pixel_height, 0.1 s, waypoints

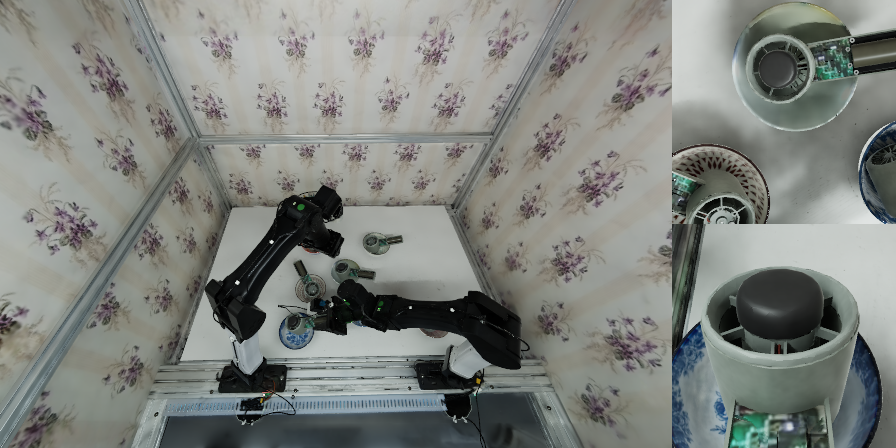R -54 776 260, -82 57 -2, -1 1 100, 36. L -20 621 428, 23 94 24, 87 -9 -48, 59. Camera 896, 0 76 65, 100 -1 0

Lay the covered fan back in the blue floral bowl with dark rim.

R314325093500501503464 L328248277501500500501
